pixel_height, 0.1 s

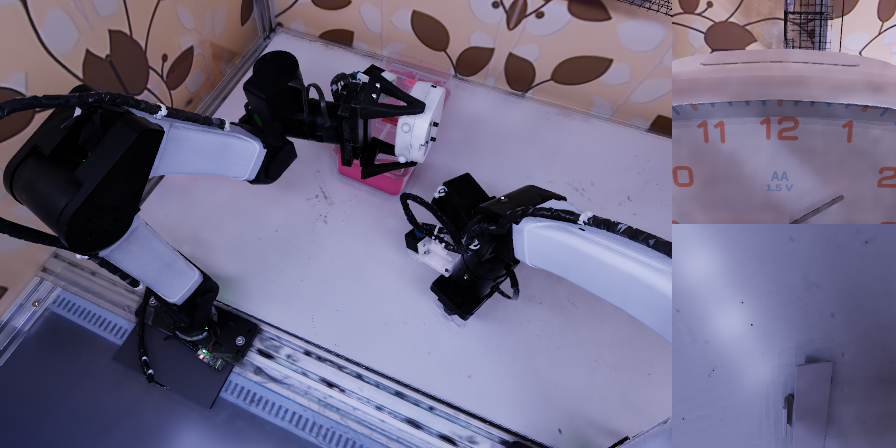R 182 651 239, -7 100 -6, 75 9 66, 11. L 96 430 392, 96 -6 -28, -6 -100 4, 92. Camera 701, 0 86 51, 100 1 0

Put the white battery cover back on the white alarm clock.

R453309039499501499499 L410136271500500500459
